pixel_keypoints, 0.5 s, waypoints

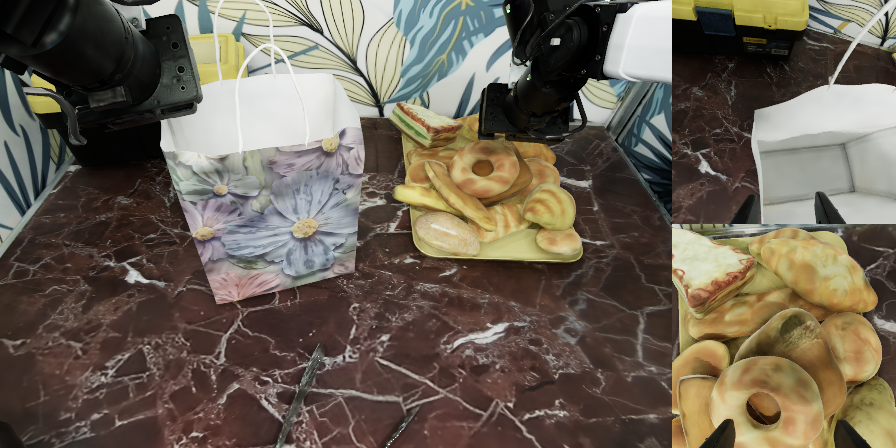R 254 -135 595, 14 12 98, 98 10 -15, 56. L -163 -117 386, -5 -4 100, 97 -23 4, 36. Camera 511, 1 -67 -74

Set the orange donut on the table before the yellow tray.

R687309494646382489698382476 L262239490357302495295322490
